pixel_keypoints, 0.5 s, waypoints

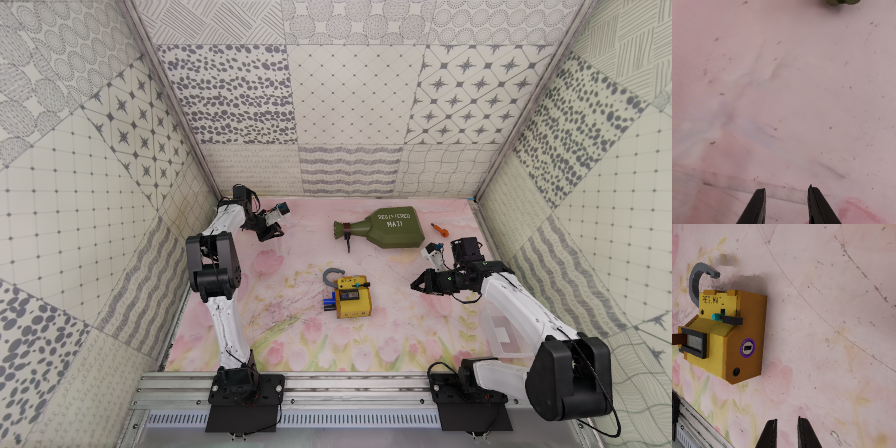R 244 188 824, -60 30 74, 80 24 55, 14. L -210 26 1003, 52 25 81, 41 76 -50, 26. Camera 882, 0 -63 -77

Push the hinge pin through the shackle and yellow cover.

R616584500577591503582593497 L401489606430493597422481596
